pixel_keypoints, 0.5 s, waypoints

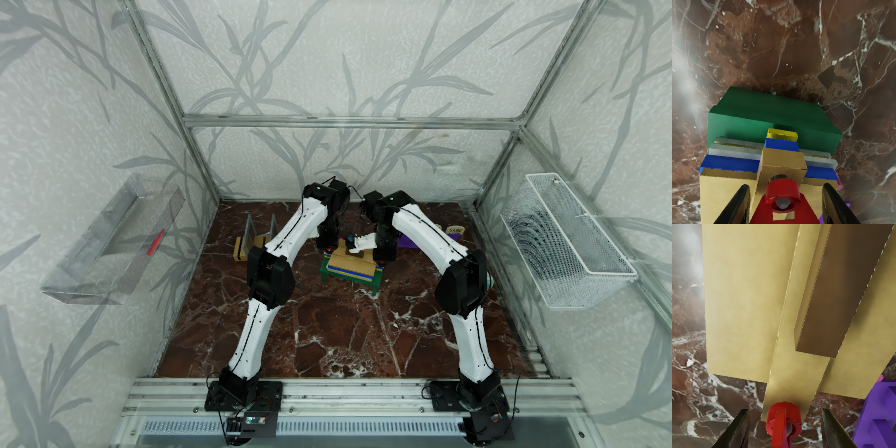R 145 108 874, 1 64 77, 7 -76 64, 45. L -21 68 904, 5 58 82, 3 -82 58, 46. Camera 886, 1 -64 -77

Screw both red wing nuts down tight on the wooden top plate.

R550515493545565491545535498 L491500500494520496493542503
